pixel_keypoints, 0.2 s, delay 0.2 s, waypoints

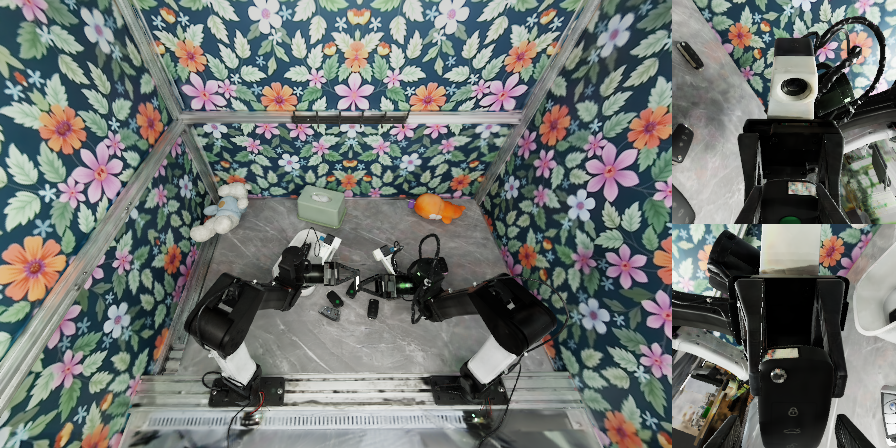R 71 177 783, -100 3 -2, -2 17 99, 55. L 54 143 792, 100 0 2, 2 -18 -98, 32. Camera 896, 0 -63 -78

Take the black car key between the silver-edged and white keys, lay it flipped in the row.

R565592502525593498522591509 L477574501520574512518574491
